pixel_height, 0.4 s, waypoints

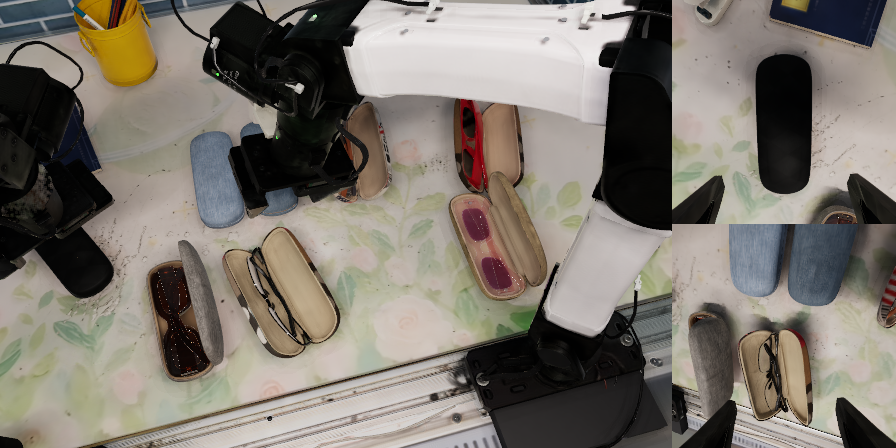R -64 555 362, -25 97 0, 89 23 39, 70. L -339 596 345, -23 94 23, 71 0 70, 88. Camera 694, -1 86 51, 100 1 0

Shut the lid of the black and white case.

R308236119499492507499 L054232099500500500501
